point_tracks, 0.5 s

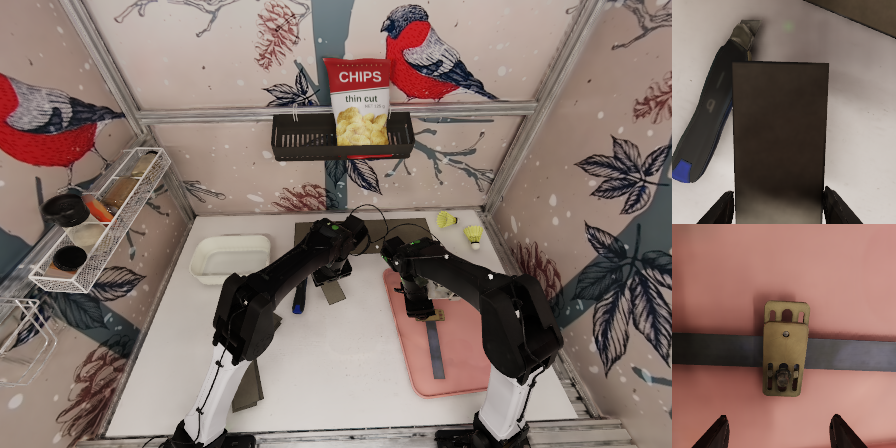R 235 228 802, 32 63 71, -2 75 -66, 57. L -26 151 834, -15 47 87, 91 -27 30, 50. Camera 811, -1 -68 -73
0: (415.2, 285.6, 0.718)
1: (418.4, 293.8, 0.828)
2: (423.1, 319.8, 0.777)
10: (332.5, 261.6, 0.729)
11: (337.8, 272.7, 0.844)
12: (315.5, 280.7, 0.823)

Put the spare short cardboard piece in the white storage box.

0: (415.2, 285.6, 0.717)
1: (418.4, 293.6, 0.828)
2: (423.2, 319.9, 0.777)
10: (280.0, 240.9, 0.741)
11: (283.6, 250.7, 0.858)
12: (270.7, 264.9, 0.830)
